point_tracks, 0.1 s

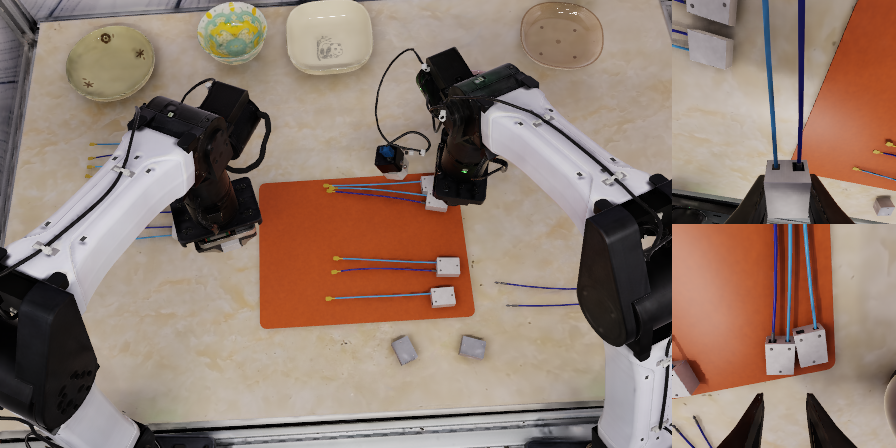R 171 -51 873, 4 34 94, 16 -93 33, 33. L -144 21 808, 4 45 89, 95 -29 11, 24. Camera 853, -4 -37 -93
0: (467.3, 151.6, 0.760)
1: (452.0, 205.6, 0.864)
2: (455.3, 172.3, 0.881)
10: (209.0, 195.6, 0.701)
11: (245.3, 234.9, 0.810)
12: (213.5, 244.7, 0.805)

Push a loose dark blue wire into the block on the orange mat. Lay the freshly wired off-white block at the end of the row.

0: (466.3, 155.4, 0.768)
1: (452.4, 211.7, 0.869)
2: (455.7, 178.7, 0.889)
10: (195.4, 199.2, 0.702)
11: (224.4, 236.1, 0.812)
12: (211.5, 243.8, 0.808)
